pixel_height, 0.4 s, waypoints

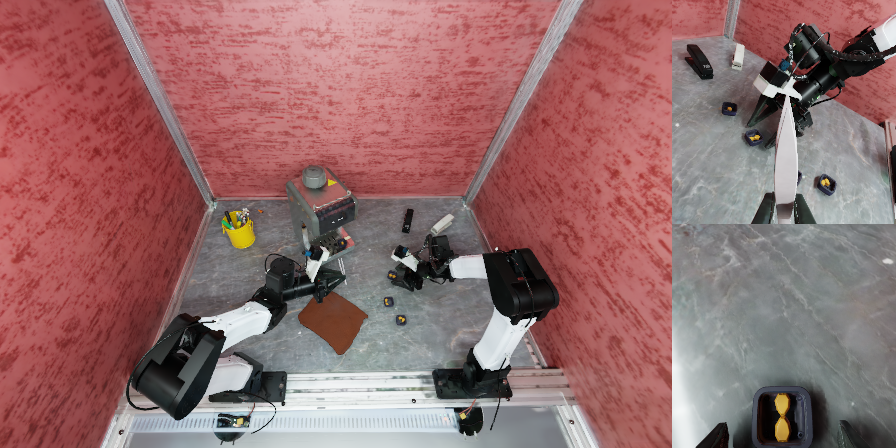R 225 848 478, -66 71 25, 37 2 93, 54. L 18 695 387, 91 19 38, 42 -35 -84, 8. Camera 870, 1 77 64, 100 -1 0

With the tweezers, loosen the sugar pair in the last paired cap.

R396275017501501499501 L340276175499500500492
